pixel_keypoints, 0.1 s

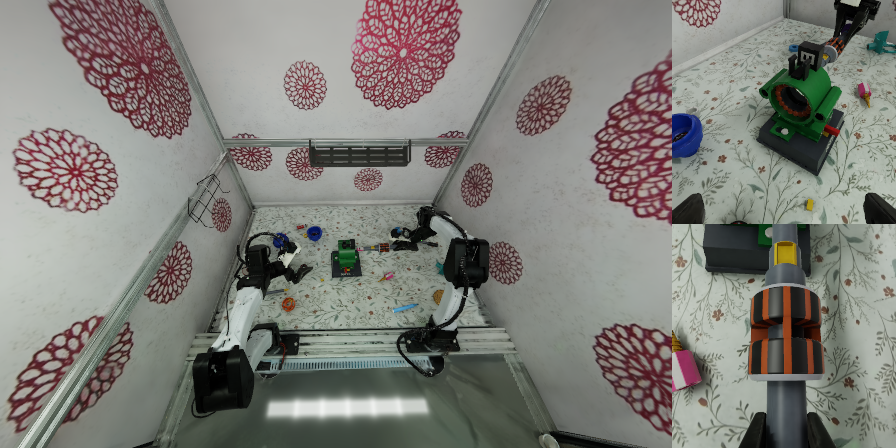R 280 106 920, -62 48 62, -6 -81 58, 22. L -130 144 783, 76 -17 63, 58 62 -52, 93. Camera 878, 0 -65 -76

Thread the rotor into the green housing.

R581518497559539499558533486 L439568500475569500461539500
